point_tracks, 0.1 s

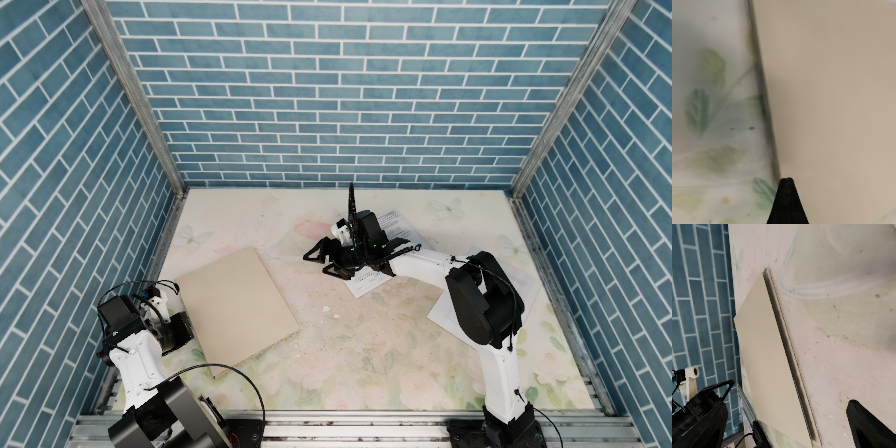R -49 104 949, -83 22 51, 55 49 68, 81. L -355 251 851, 9 12 99, 87 -50 -2, 0. Camera 896, 1 -63 -78
0: (356.3, 255.5, 0.887)
1: (305.8, 255.2, 0.915)
2: (328.1, 271.1, 0.983)
10: (156.5, 339.8, 0.733)
11: (189.9, 327.7, 0.851)
12: (182.6, 331.8, 0.852)

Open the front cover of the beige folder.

0: (340.1, 257.2, 0.895)
1: (288.9, 258.6, 0.908)
2: (309.6, 276.7, 0.976)
10: (152.5, 344.7, 0.731)
11: (190.7, 335.0, 0.846)
12: (183.9, 339.5, 0.847)
